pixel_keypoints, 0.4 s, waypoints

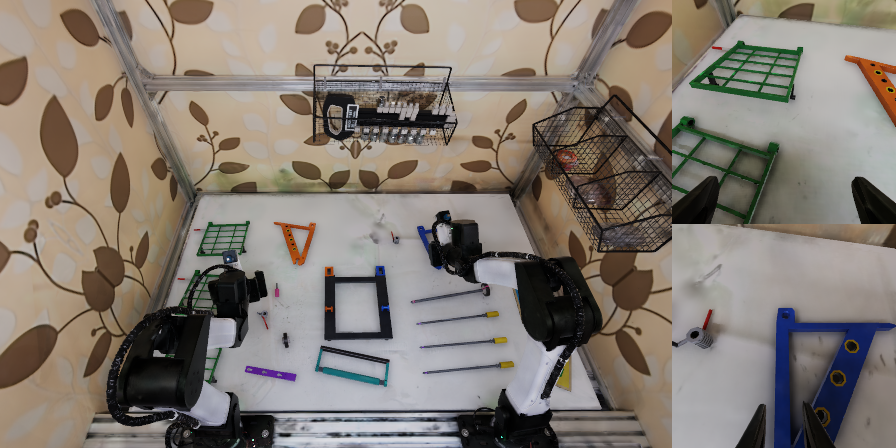R 296 67 1038, -15 -14 98, 98 -16 12, 24. L -263 148 956, -19 -31 93, 97 -17 15, 93. Camera 898, 0 -63 -77

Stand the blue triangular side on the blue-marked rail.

R614542521590528518601525517
